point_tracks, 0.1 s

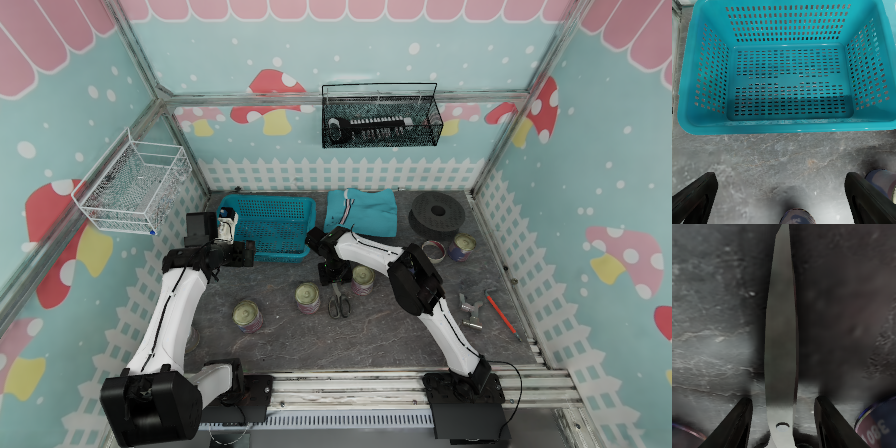R -4 197 948, -1 62 78, 99 -13 11, 41. L -280 73 794, 4 0 100, 100 7 -4, 93. Camera 881, 1 -62 -79
0: (335.0, 264.5, 0.854)
1: (325.9, 284.2, 0.945)
2: (343.8, 281.4, 0.952)
10: (216.2, 254.7, 0.674)
11: (256.0, 251.6, 0.791)
12: (216.6, 248.6, 0.796)

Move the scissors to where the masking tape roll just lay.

0: (335.0, 264.7, 0.855)
1: (331.6, 283.4, 0.948)
2: (337.5, 282.4, 0.950)
10: (216.2, 254.7, 0.674)
11: (256.0, 251.6, 0.791)
12: (216.4, 248.6, 0.796)
